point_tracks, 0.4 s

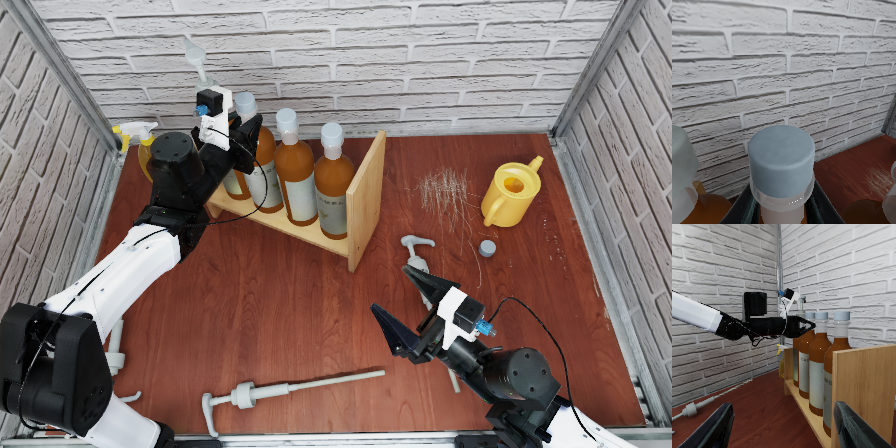R 84 96 629, -74 -67 9, 64 -65 41, 70. L -153 -183 774, 42 -77 48, 91 34 -24, 29. Camera 892, -3 -52 -86
0: (460.7, 350.6, 0.618)
1: (376.6, 315.1, 0.611)
2: (413.8, 269.7, 0.648)
10: (209.6, 167.4, 0.716)
11: (260.3, 122.7, 0.768)
12: (236.1, 114.6, 0.780)

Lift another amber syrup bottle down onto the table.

0: (460.0, 349.7, 0.621)
1: (375.5, 315.4, 0.614)
2: (412.6, 269.4, 0.651)
10: (200.6, 167.7, 0.691)
11: (245.1, 115.3, 0.739)
12: (234.8, 111.8, 0.744)
